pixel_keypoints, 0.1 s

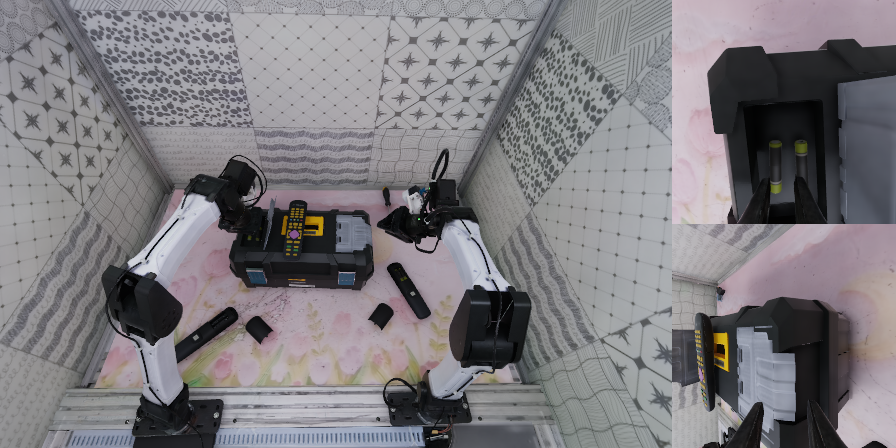R 137 9 850, -66 6 75, 69 45 57, 30. L -240 12 857, 2 33 94, 100 7 -5, 15. Camera 896, 2 -60 -80

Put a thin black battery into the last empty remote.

R587501500545500503553510497 L402488526423511522408510522
